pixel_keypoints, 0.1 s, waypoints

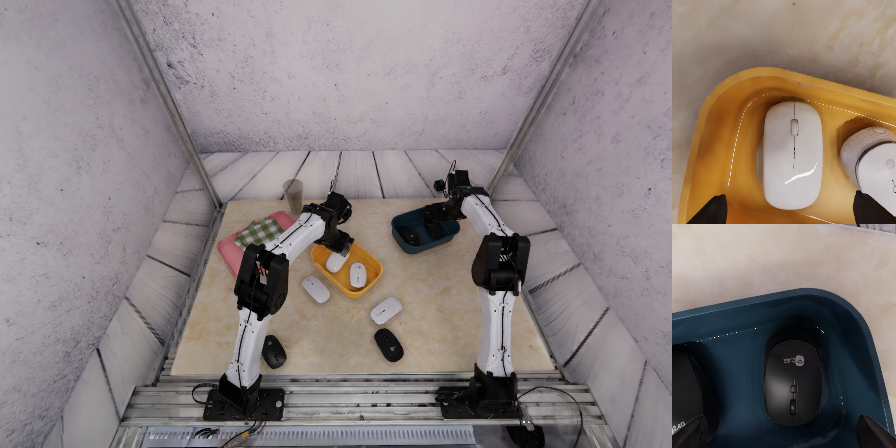R 382 -27 1055, -3 22 97, 99 -15 7, 86. L 1 76 971, 18 40 90, 87 37 -34, 73. Camera 885, -1 -65 -76

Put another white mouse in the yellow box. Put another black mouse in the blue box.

R615491451585509453616501457 L489520463506544475483536461
